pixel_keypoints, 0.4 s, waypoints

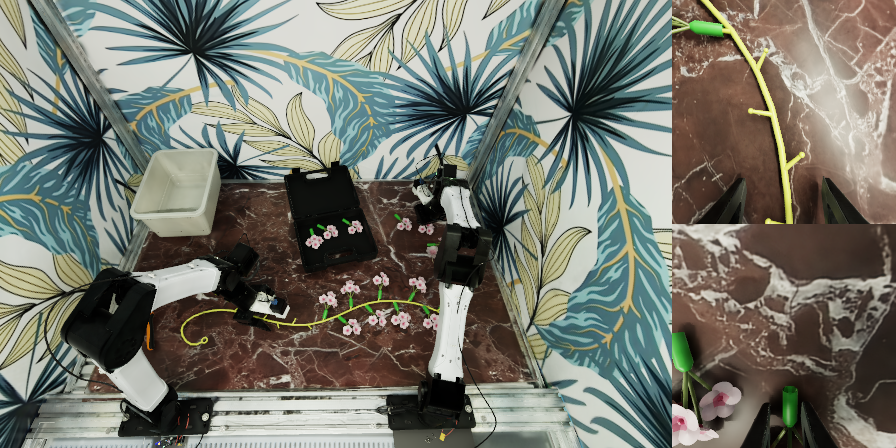R 291 -15 1093, -13 32 94, 94 -26 22, 23. L -174 255 877, 52 65 56, -33 75 -57, 54. Camera 880, 1 -60 -80

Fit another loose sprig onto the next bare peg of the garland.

R600474503578496503592490504 L408608507430664503444623508
